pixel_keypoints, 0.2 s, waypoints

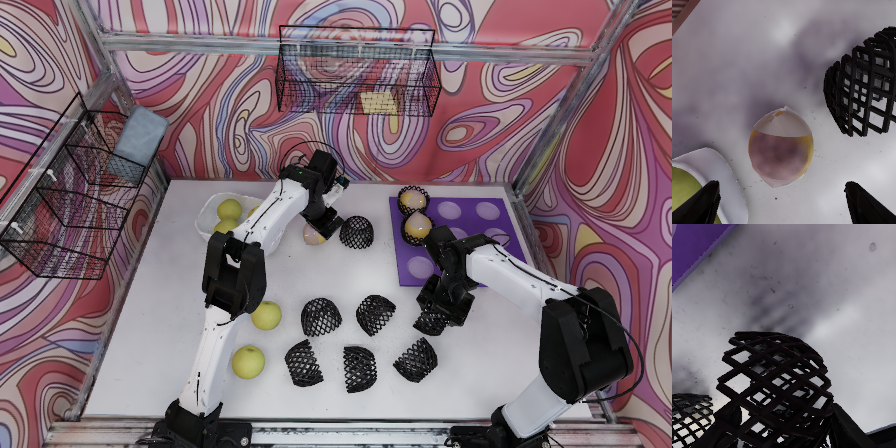R 238 210 877, -3 65 76, 81 46 -36, 60. L -48 -11 998, 7 31 95, 74 63 -26, 89. Camera 886, 3 -62 -78

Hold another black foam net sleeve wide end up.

R616591495591612502613648493 L476468500498513498466472501
